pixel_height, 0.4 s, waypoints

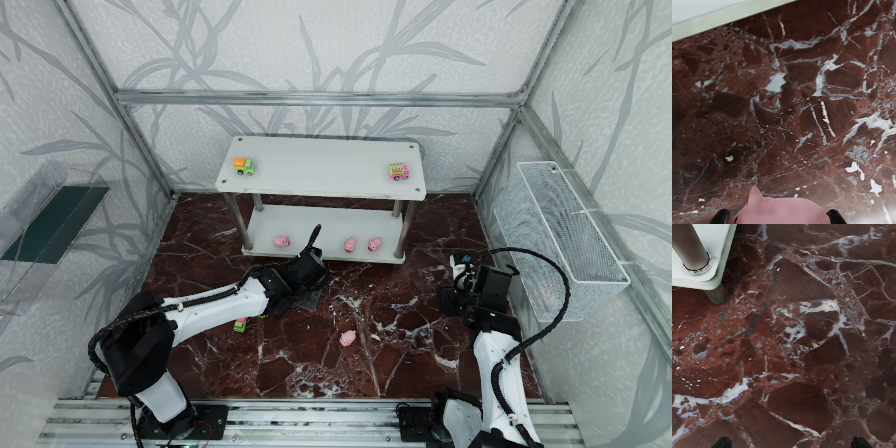R 296 755 385, -5 72 69, 100 0 7, 53. L -71 802 410, 17 85 49, 93 3 -37, 43. Camera 894, 0 78 62, 100 0 0

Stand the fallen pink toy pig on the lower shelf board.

R450291139500500500501 L308250139553474483496
